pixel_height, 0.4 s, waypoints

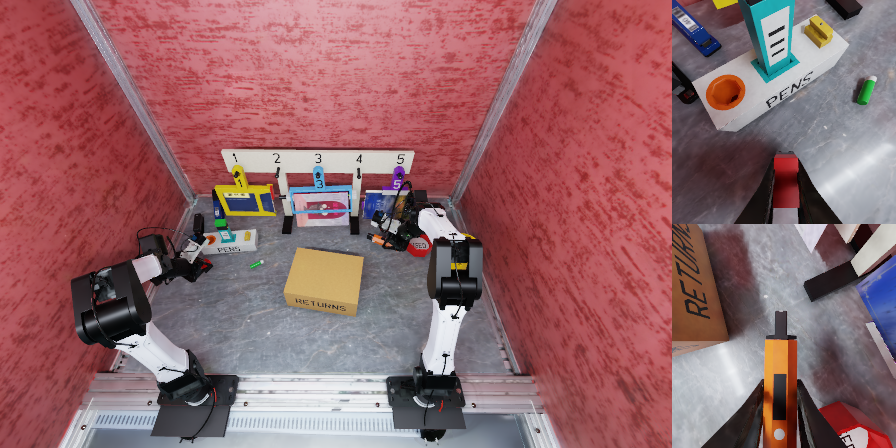R 181 795 564, -44 87 21, 44 1 90, 28. L -448 834 498, 31 77 55, 87 1 -50, 20. Camera 881, 0 77 63, 100 0 0

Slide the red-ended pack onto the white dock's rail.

R387243087500500500472 L205264057501501499480
